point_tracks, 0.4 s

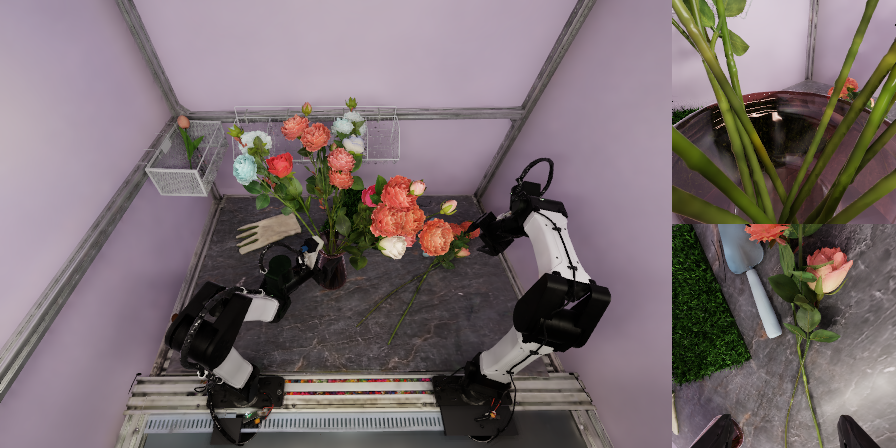R 421 47 842, -25 30 92, 58 81 -10, 61. L -16 86 843, 75 -48 46, 66 58 -48, 66. Camera 880, 0 -63 -78
0: (506.1, 228.5, 0.731)
1: (465.6, 228.8, 0.846)
2: (482.5, 250.4, 0.837)
10: (299.0, 274.3, 0.788)
11: (340.1, 261.2, 0.823)
12: (321.7, 243.6, 0.864)

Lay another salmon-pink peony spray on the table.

0: (518.5, 233.8, 0.589)
1: (472.6, 215.4, 0.702)
2: (494.3, 241.2, 0.713)
10: (298.9, 274.2, 0.788)
11: (339.7, 260.8, 0.823)
12: (322.0, 243.9, 0.863)
